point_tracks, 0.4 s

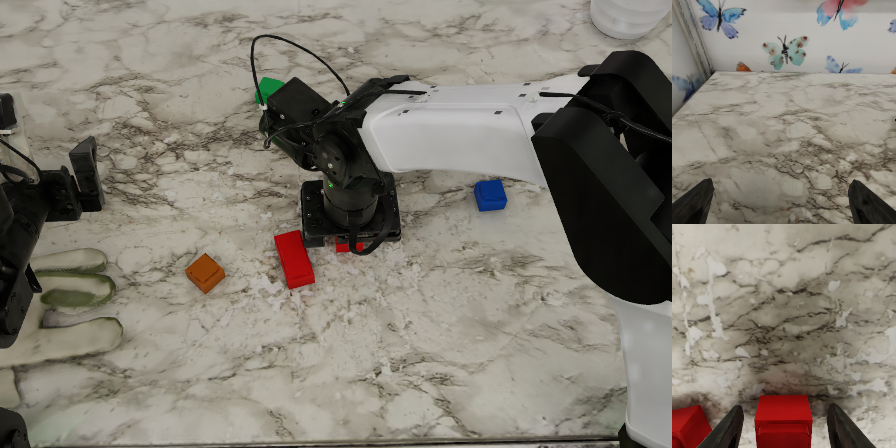R 16 11 791, 0 37 93, 100 -7 3, 62. L -324 -82 744, -4 -67 74, 100 -3 3, 91. Camera 697, 0 -52 -86
0: (351.6, 192.2, 0.679)
1: (314.7, 236.2, 0.790)
2: (383.4, 231.1, 0.792)
10: (12.2, 222.5, 0.655)
11: (96.1, 148.6, 0.745)
12: (-4.4, 151.8, 0.742)

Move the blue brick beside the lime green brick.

0: (378.5, 158.7, 0.641)
1: (336.0, 211.0, 0.751)
2: (408.5, 205.2, 0.754)
